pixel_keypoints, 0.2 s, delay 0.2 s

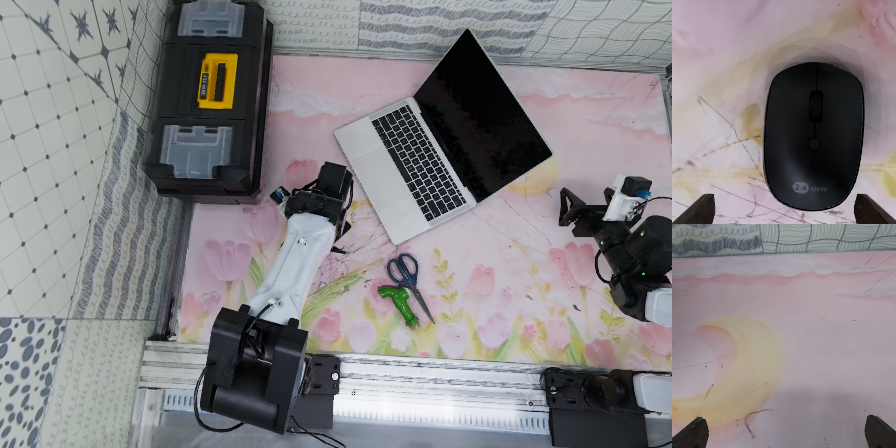R 523 -62 801, -3 -78 63, 100 1 6, 91. L -46 36 799, -13 20 97, 71 -66 23, 80. Camera 836, 0 -24 -97

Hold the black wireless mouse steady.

L482507553492486544457536550
